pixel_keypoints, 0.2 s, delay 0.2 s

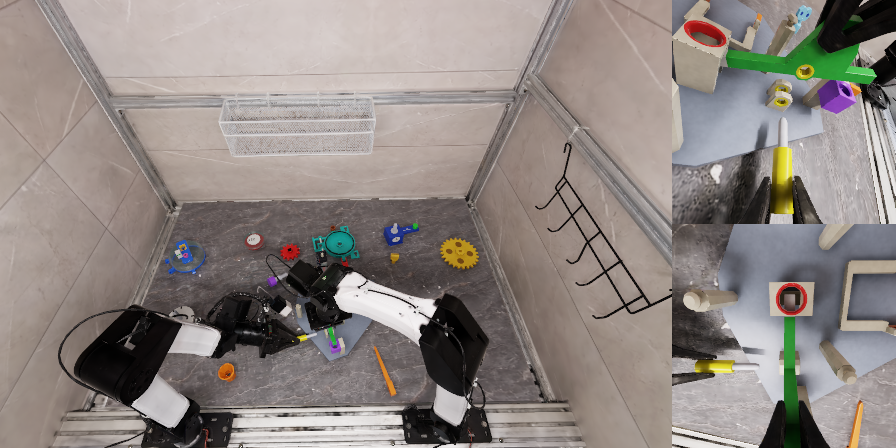R -22 249 823, -4 52 85, 95 -24 19, 10. L -114 314 859, 90 25 35, 26 31 -91, 13. Camera 896, -1 -64 -77

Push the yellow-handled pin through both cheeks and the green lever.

R491614527486636526493632523 L415663500459676507458668493
